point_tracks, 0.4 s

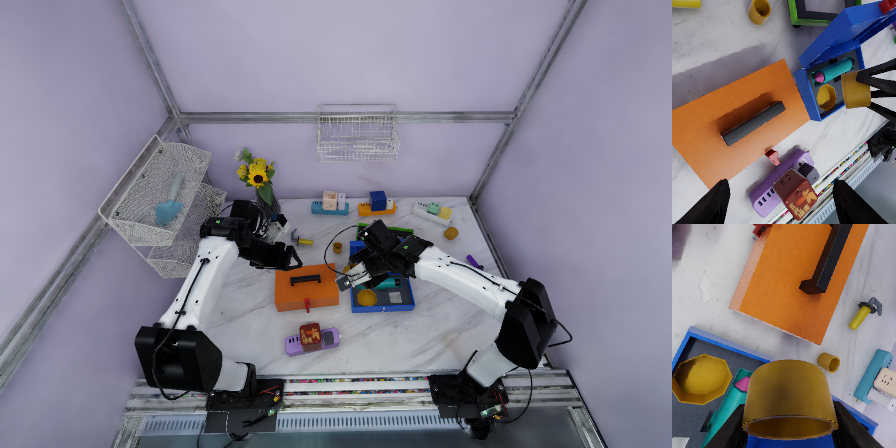R 60 141 814, -45 33 83, -49 -87 9, 55. L -132 109 761, 54 38 75, 82 -5 -57, 70. Camera 874, 0 -64 -77
0: (379.5, 263.1, 0.714)
1: (362.4, 282.9, 0.811)
2: (350.0, 260.5, 0.817)
10: (255.6, 250.0, 0.671)
11: (300.6, 263.8, 0.736)
12: (277.3, 262.8, 0.787)

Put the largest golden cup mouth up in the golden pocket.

0: (367.1, 275.6, 0.724)
1: (372.7, 291.0, 0.825)
2: (355.4, 280.2, 0.840)
10: (255.4, 250.3, 0.672)
11: (300.5, 264.1, 0.737)
12: (276.9, 263.4, 0.788)
